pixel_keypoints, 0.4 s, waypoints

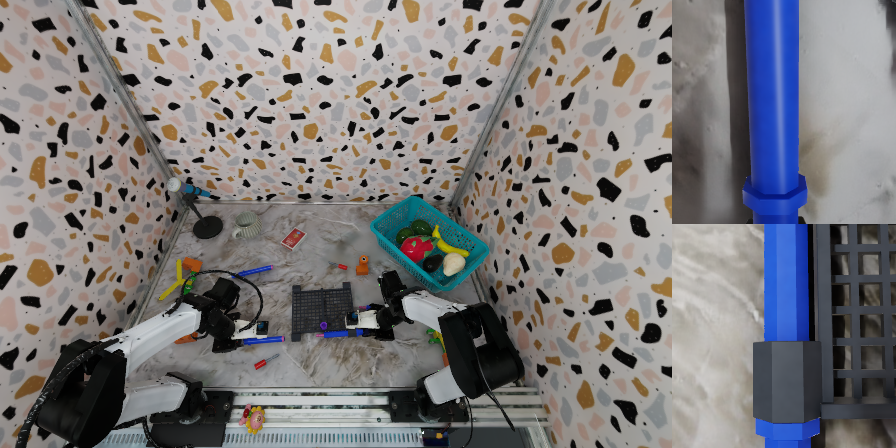R 90 329 868, -50 59 63, -8 -76 65, 16. L -280 346 835, 20 64 74, 9 74 -66, 15. Camera 889, 1 -64 -76

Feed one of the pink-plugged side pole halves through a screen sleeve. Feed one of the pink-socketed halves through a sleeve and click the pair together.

R553638500530665506528656494 L386652501406679508406669495
